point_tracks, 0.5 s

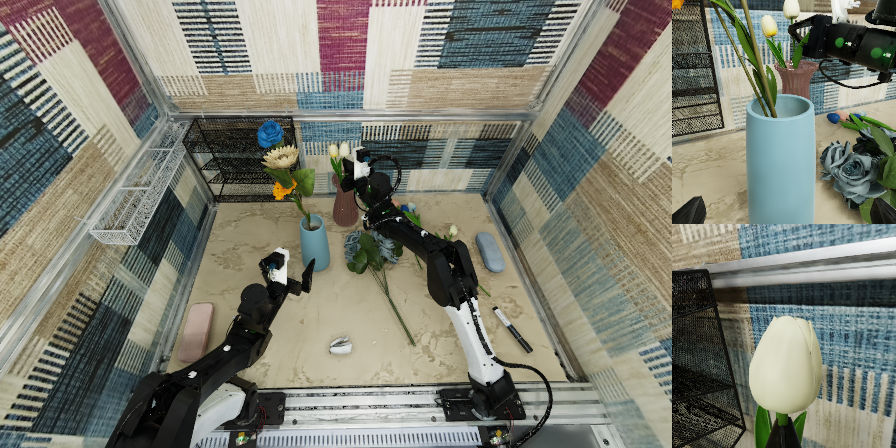R 29 -198 907, -47 -78 42, 87 -35 34, 1. L -109 93 781, 38 -72 58, 93 29 -25, 90. Camera 870, -2 -62 -78
0: (364.5, 189.2, 0.857)
1: (342.3, 162.9, 0.904)
2: (347.9, 161.2, 0.911)
10: (274.5, 295.4, 0.712)
11: (314.5, 264.0, 0.768)
12: (279.0, 251.5, 0.795)

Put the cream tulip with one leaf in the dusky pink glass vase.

0: (364.9, 190.2, 0.862)
1: (342.9, 164.0, 0.908)
2: (348.2, 162.2, 0.915)
10: (274.4, 295.3, 0.712)
11: (314.6, 264.0, 0.767)
12: (278.9, 251.4, 0.795)
